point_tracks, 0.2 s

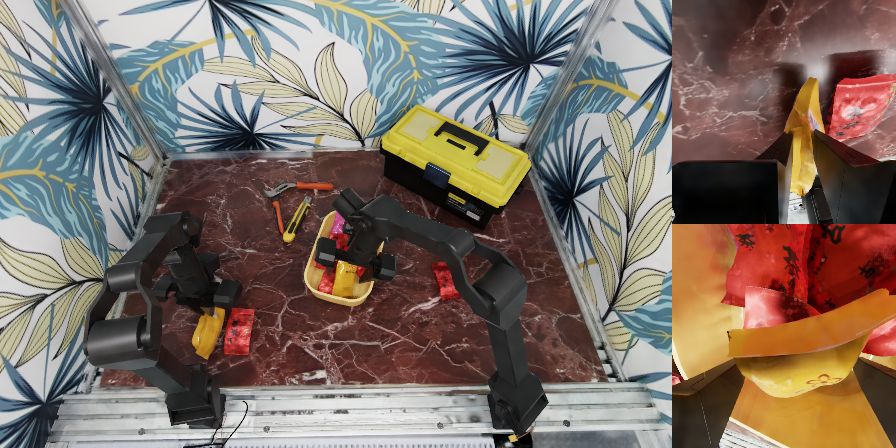R 23 124 903, -32 63 71, 95 26 19, 77. L -289 198 847, 8 78 62, 98 5 -19, 11. Camera 869, -2 -55 -83
0: (364.2, 246.4, 0.818)
1: (326.3, 271.2, 0.893)
2: (364.4, 280.6, 0.912)
10: (189.6, 275.0, 0.772)
11: (213.3, 313.0, 0.844)
12: (200.6, 311.7, 0.850)

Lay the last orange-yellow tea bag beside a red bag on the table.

0: (364.2, 246.4, 0.818)
1: (334.3, 273.2, 0.897)
2: (356.7, 278.7, 0.908)
10: (189.7, 275.1, 0.772)
11: (219.3, 313.7, 0.841)
12: (194.7, 311.1, 0.852)
